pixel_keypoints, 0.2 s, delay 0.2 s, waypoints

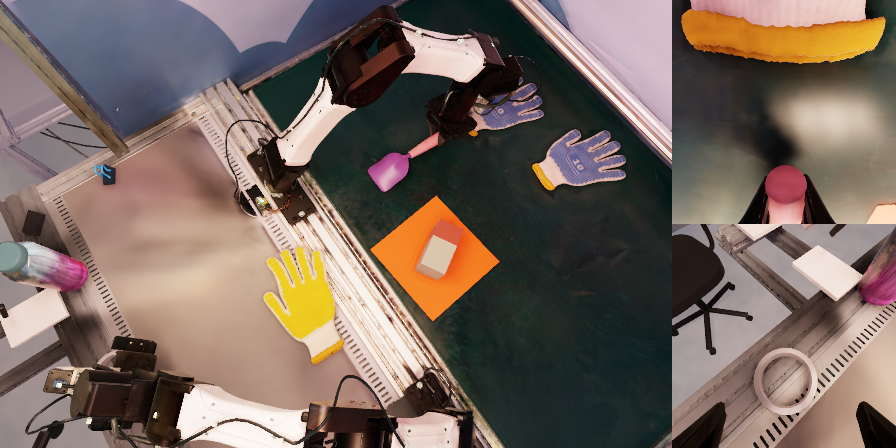R -394 268 737, -72 9 69, 15 -95 28, 98. L 238 -201 973, -9 38 92, 55 79 -27, 24. Camera 898, 0 -29 -96

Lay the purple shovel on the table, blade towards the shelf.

R304757521271796521290688524 L612326502594381503588371496
